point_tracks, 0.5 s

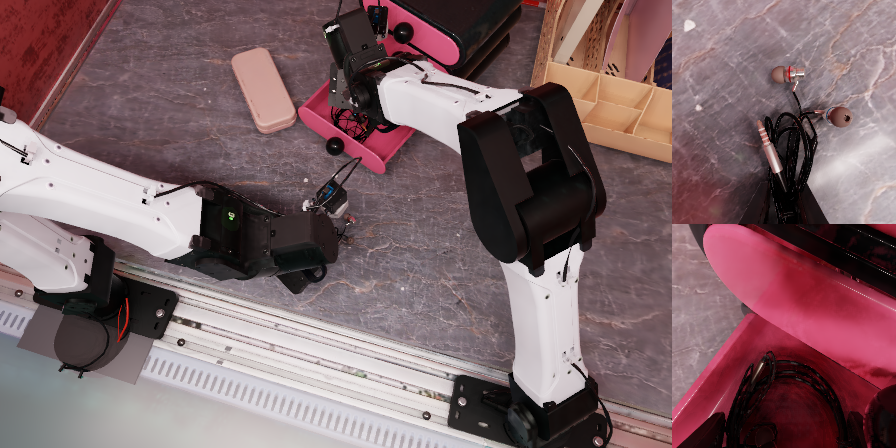R 59 -229 819, 9 -30 95, 99 10 -6, 77. L -38 39 734, 36 2 93, 70 66 -28, 16. Camera 704, 0 -40 -92
0: (369.4, 89.8, 0.705)
1: (342.4, 84.6, 0.822)
2: (400.1, 89.2, 0.816)
10: (272.1, 253.1, 0.622)
11: (318.8, 258.1, 0.729)
12: (302.5, 242.1, 0.739)

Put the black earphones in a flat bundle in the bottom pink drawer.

0: (360.6, 90.9, 0.678)
1: (330.6, 83.3, 0.793)
2: (395.1, 88.8, 0.788)
10: (270.3, 247.6, 0.607)
11: (313.1, 251.4, 0.717)
12: (303.9, 242.1, 0.723)
